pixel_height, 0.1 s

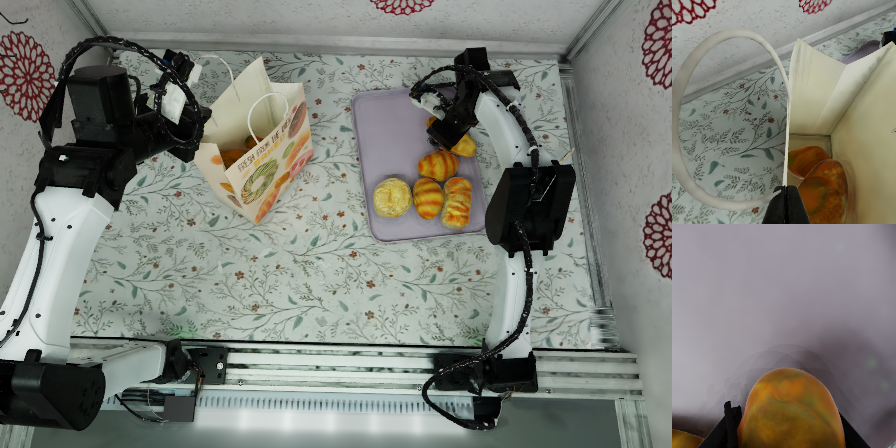R 257 848 481, -10 98 18, 66 -7 75, 50. L -212 599 372, 43 60 68, 84 2 -54, 2. Camera 874, 1 96 29, 100 -1 0

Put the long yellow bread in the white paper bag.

R442133026500500500490 L203114275500500500498
